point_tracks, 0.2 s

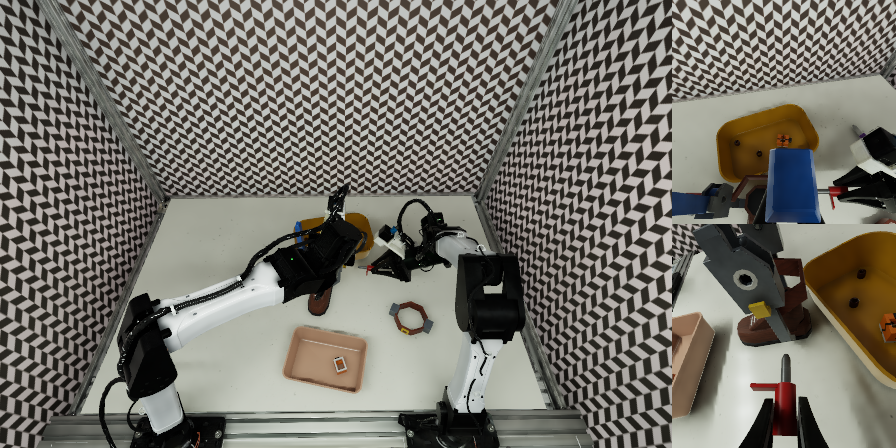R 110 119 914, -86 28 43, 21 -57 79, 14. L 6 21 786, 18 -38 91, 98 14 -13, 12. Camera 892, -1 -63 -77
0: (418.7, 257.3, 0.863)
1: (375.5, 271.9, 0.901)
2: (376.9, 263.5, 0.928)
10: (328.4, 257.2, 0.677)
11: (345.2, 234.0, 0.784)
12: (331.8, 232.1, 0.788)

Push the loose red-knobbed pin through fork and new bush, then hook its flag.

0: (419.5, 253.3, 0.834)
1: (373.7, 265.8, 0.867)
2: (374.3, 261.0, 0.884)
10: (328.4, 257.1, 0.677)
11: (342.7, 233.6, 0.785)
12: (334.3, 232.3, 0.787)
